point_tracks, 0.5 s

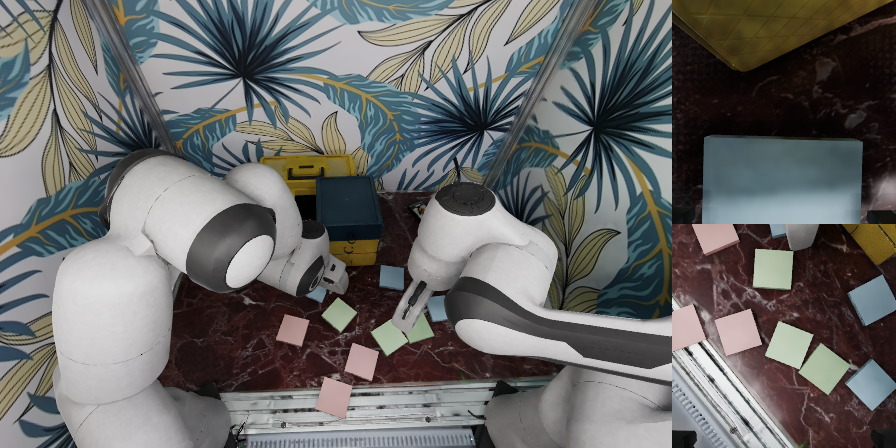R 168 146 603, 1 64 77, 59 -62 51, 78. L -62 188 937, -1 63 78, 92 31 -24, 78. Camera 872, 1 -63 -78
0: (434.7, 265.1, 0.510)
1: (408.6, 316.2, 0.578)
2: (430.6, 279.5, 0.628)
10: (314.1, 264.4, 0.843)
11: (330.4, 290.3, 0.925)
12: (301.9, 279.0, 0.948)

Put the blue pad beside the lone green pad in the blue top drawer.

10: (314.2, 265.9, 0.849)
11: (330.4, 291.4, 0.931)
12: (302.0, 280.2, 0.954)
